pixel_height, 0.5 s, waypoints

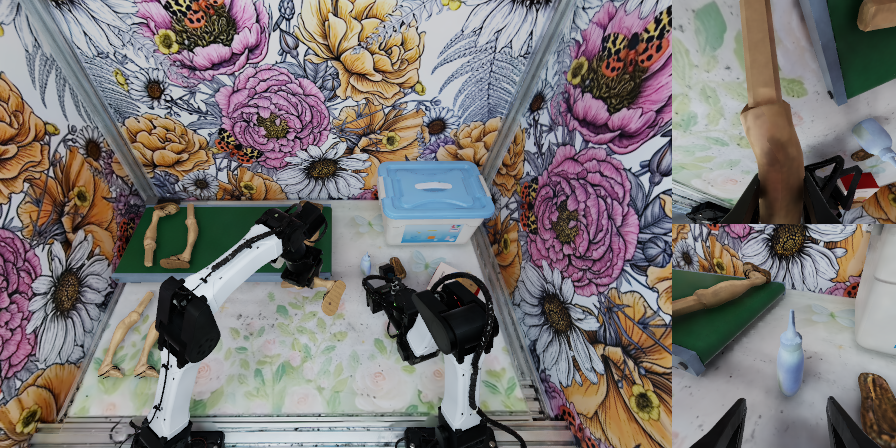R 110 842 508, -37 22 90, 93 0 38, 57. L -64 763 453, 24 97 3, 43 -13 89, 29. Camera 901, 0 76 65, 100 0 0

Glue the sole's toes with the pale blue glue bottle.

R366264041500500500501 L312281138500500500471
